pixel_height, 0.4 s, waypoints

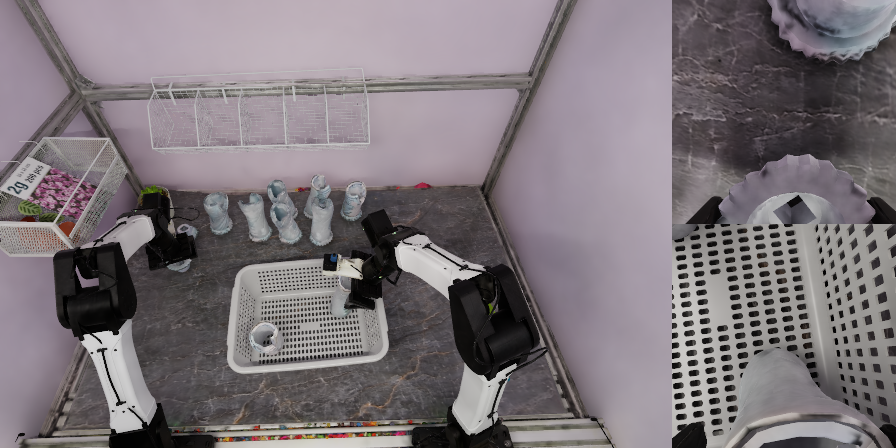R 28 783 446, -51 86 5, 7 -2 100, 88. L -450 841 573, -9 96 25, 93 -1 36, 70. Camera 876, -1 77 64, 100 1 0

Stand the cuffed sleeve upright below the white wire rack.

R349290084499501500501 L179259036499500500459
